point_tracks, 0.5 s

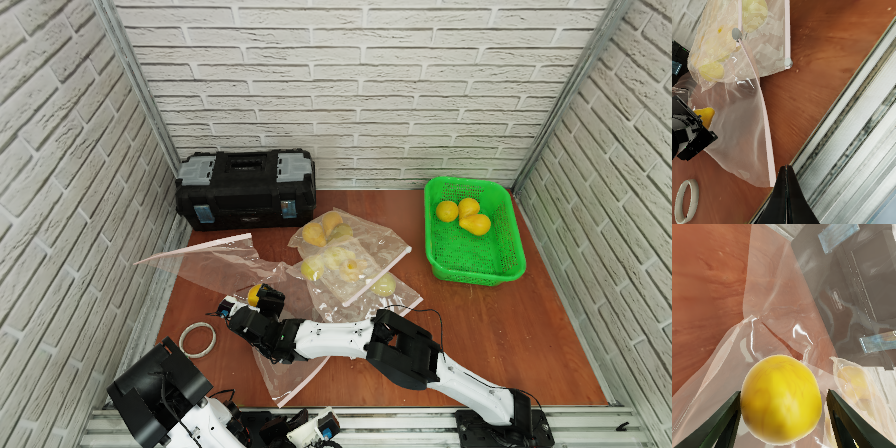R -201 201 917, -33 -35 88, 39 -90 -22, 72. L -71 401 718, 26 -18 95, 56 83 1, 0. Camera 883, 0 -63 -78
0: (267.5, 326.8, 0.811)
1: (254.8, 313.6, 0.926)
2: (266.6, 284.3, 0.907)
10: (278.2, 464.0, 0.605)
11: (304.8, 419.6, 0.718)
12: (299.5, 411.7, 0.718)

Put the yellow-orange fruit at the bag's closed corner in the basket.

0: (268.0, 325.9, 0.816)
1: (255.5, 311.6, 0.929)
2: (265.5, 286.2, 0.913)
10: (278.3, 464.0, 0.604)
11: (304.9, 419.5, 0.718)
12: (299.6, 411.6, 0.718)
